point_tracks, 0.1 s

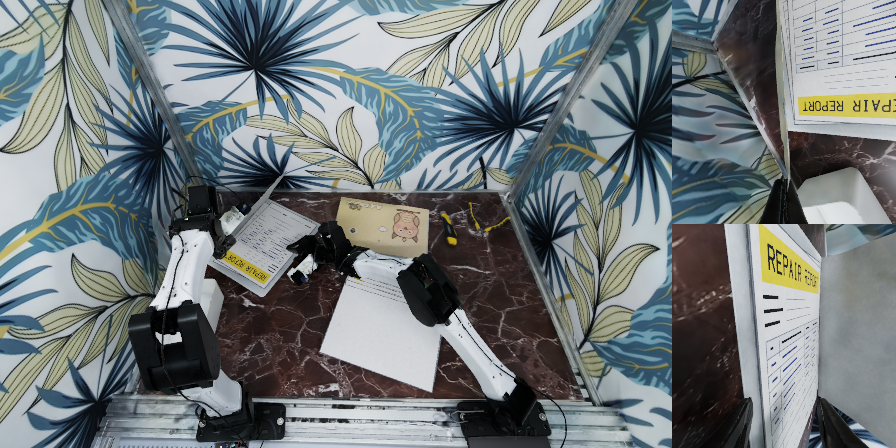R -134 93 1025, -85 3 53, -38 -74 -56, 50. L -322 40 869, -25 12 96, 69 72 9, 2. Camera 896, -1 -62 -79
0: (325.2, 253.8, 0.962)
1: (298.6, 260.7, 1.045)
2: (288.6, 245.6, 1.006)
10: (210.8, 234.8, 0.754)
11: (219.0, 241.7, 0.870)
12: (213.0, 235.9, 0.868)

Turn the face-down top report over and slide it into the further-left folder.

0: (338.6, 252.8, 0.900)
1: (310.2, 257.2, 0.988)
2: (300.9, 240.3, 0.949)
10: (210.8, 234.8, 0.754)
11: (218.7, 241.4, 0.870)
12: (213.3, 236.1, 0.868)
